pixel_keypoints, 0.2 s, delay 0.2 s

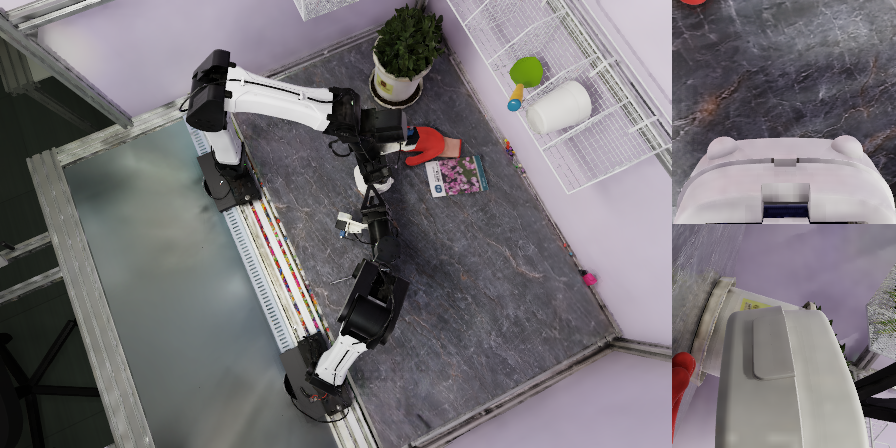R 100 -87 886, -13 -97 22, -33 -16 -93, 40. L 106 -147 842, 36 26 90, 22 91 -35, 80. Camera 941, 0 -19 -98

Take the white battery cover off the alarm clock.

R544517500537453479536450522 L529385525548444521536391523
